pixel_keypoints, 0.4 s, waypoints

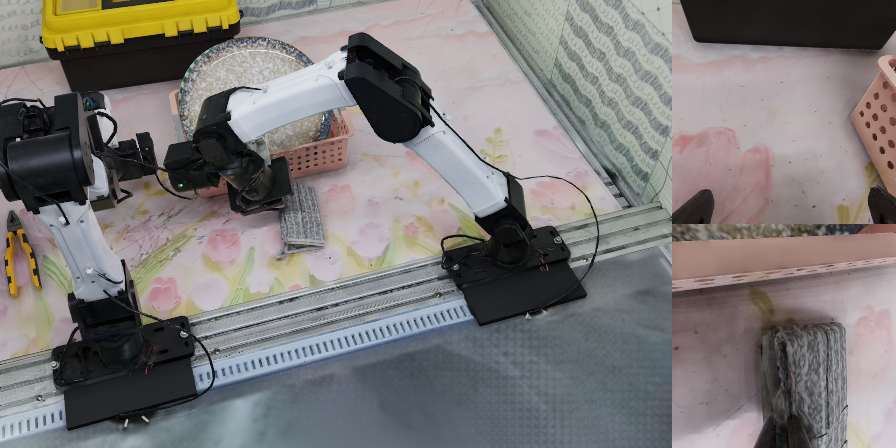R -95 -36 1254, 29 31 91, 94 -29 -20, 9. L -368 -128 1306, -1 -36 93, 99 -16 -5, 89. Camera 986, 0 -64 -77

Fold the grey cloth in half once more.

R415422492421472496462453490
